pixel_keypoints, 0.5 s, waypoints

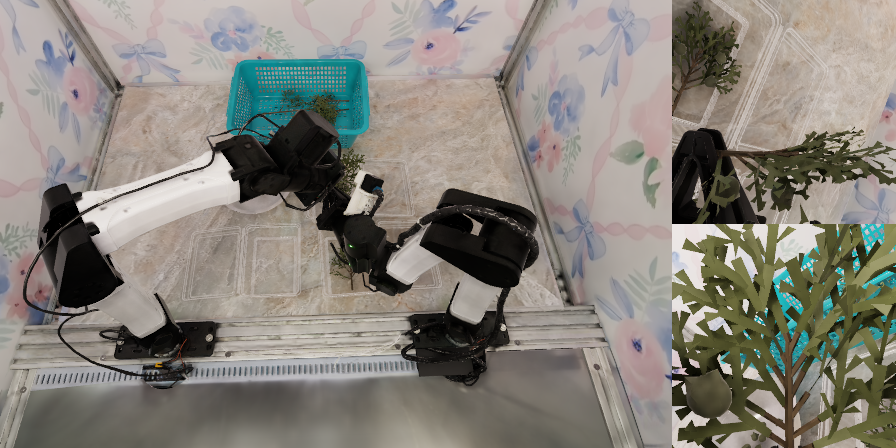R -13 -73 829, -37 -78 50, 74 8 67, 7. L -1 -94 758, 46 -8 89, 64 -66 -39, 25. Camera 838, 0 -46 -89

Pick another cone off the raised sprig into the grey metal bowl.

R515516500490448503497451497 L470428530506420530493440526
